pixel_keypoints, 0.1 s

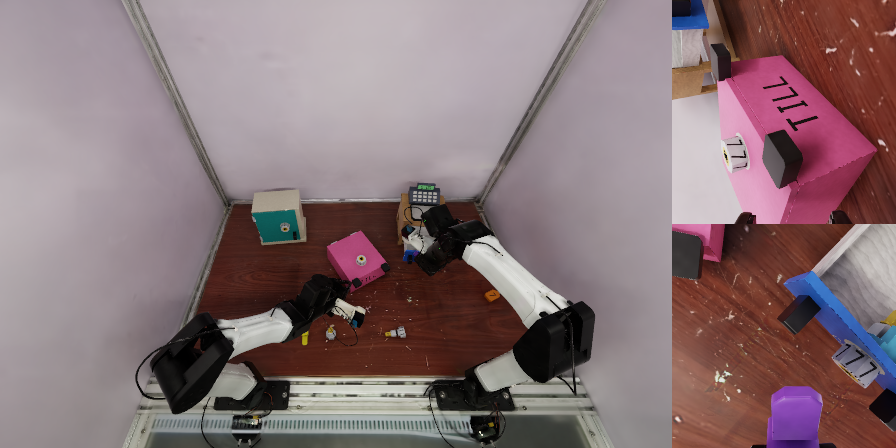R 272 119 815, -3 37 93, 77 -59 25, 21. L 32 202 840, 59 -15 79, -34 84 42, 35. Camera 873, -2 -64 -77

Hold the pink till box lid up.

R600542515585561516589556509 L487617498508607499515584492
